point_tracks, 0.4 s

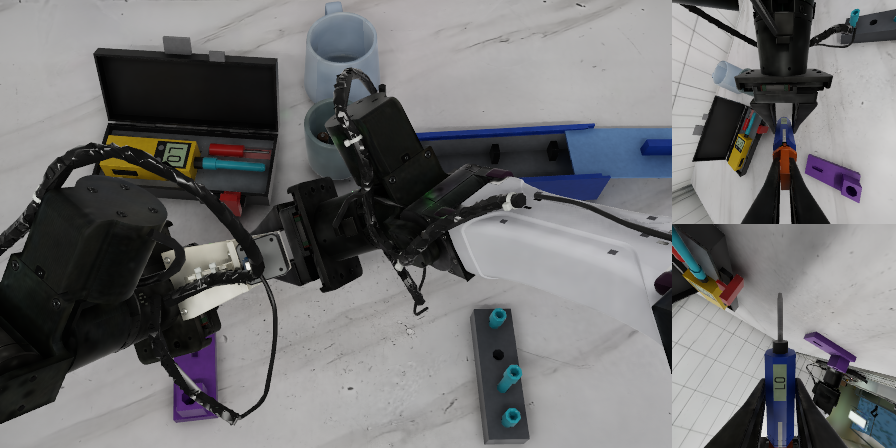R -76 30 670, -82 27 51, 32 95 1, 28. L -107 42 591, 40 -14 91, 32 95 1, 8. Camera 703, -1 -47 -88
0: (360.6, 221.9, 0.609)
1: (252.9, 231.5, 0.670)
2: (268.2, 276.7, 0.670)
10: (121.7, 305.9, 0.482)
11: (220.1, 286.3, 0.591)
12: (210.1, 256.7, 0.591)

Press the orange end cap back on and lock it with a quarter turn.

0: (361.0, 221.5, 0.609)
1: (254.1, 233.6, 0.670)
2: (267.7, 273.8, 0.670)
10: (124.0, 305.0, 0.491)
11: (221.7, 280.8, 0.599)
12: (214.1, 258.4, 0.599)
